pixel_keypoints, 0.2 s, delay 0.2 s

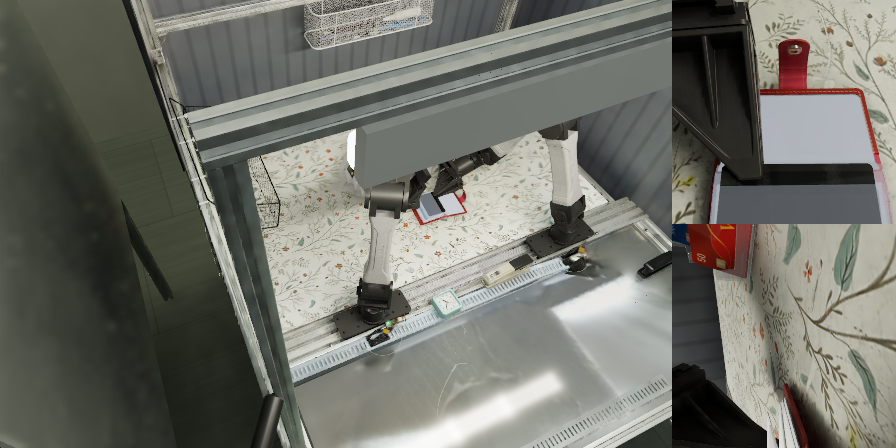R 311 -91 1495, -87 50 5, 34 50 80, 12. L 243 -53 1477, 78 18 60, 29 74 -60, 0. Camera 1173, 0 -60 -80

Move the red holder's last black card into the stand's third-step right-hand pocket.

R634428497599455499600462494 L550465501580482503576476503
